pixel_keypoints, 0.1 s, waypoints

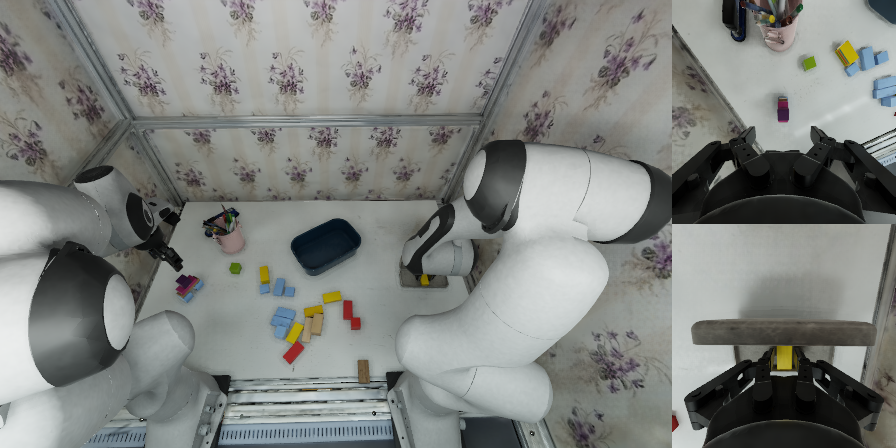R 308 181 983, -1 64 77, 100 1 1, 32. L -487 109 818, -1 64 77, 89 36 -29, 85. Camera 895, 1 -64 -77

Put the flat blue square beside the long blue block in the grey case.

R599541474580571476598571476 L312519500347568498319545502
